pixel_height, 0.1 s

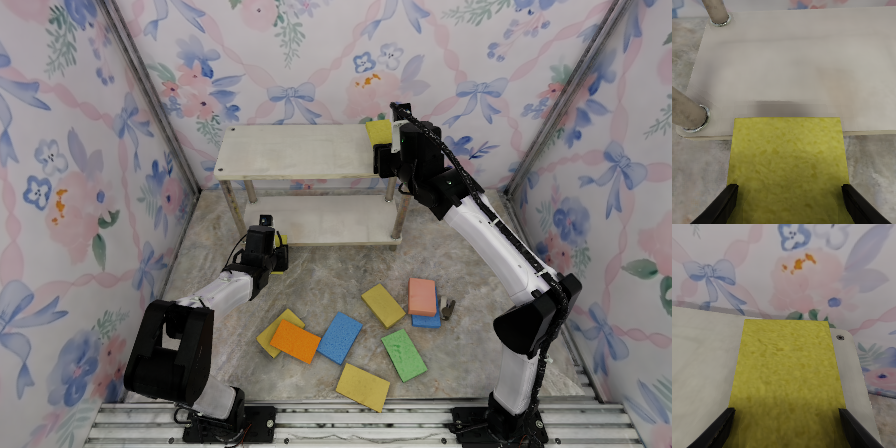R 129 479 620, -17 32 93, 98 -3 19, 63. L -178 771 526, 0 66 75, 100 1 -1, 63. Camera 872, 0 78 63, 100 0 0

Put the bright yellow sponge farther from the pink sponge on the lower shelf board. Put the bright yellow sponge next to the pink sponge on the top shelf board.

R395142403503507503486 L270243122511495500486
